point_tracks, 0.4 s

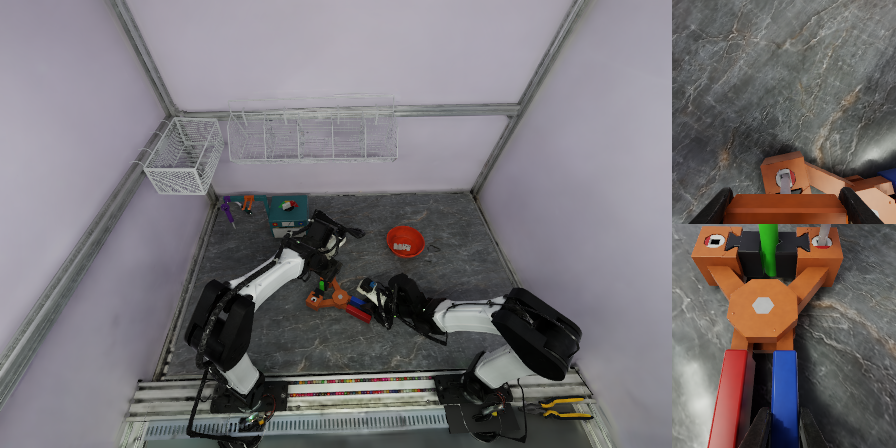R 94 257 873, -70 14 70, 45 -67 59, 16. L -24 136 883, 29 28 92, 78 49 -39, 66. Camera 873, 0 -63 -78
0: (397.4, 306.9, 0.789)
1: (363.0, 309.0, 0.862)
2: (367.4, 299.5, 0.883)
10: (315.4, 260.3, 0.773)
11: (339.0, 273.5, 0.867)
12: (318.6, 258.8, 0.900)

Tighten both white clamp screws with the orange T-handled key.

0: (398.6, 302.9, 0.797)
1: (365.5, 303.7, 0.875)
2: (367.7, 298.4, 0.886)
10: (310.5, 255.1, 0.784)
11: (334.1, 273.7, 0.865)
12: (324.8, 256.6, 0.902)
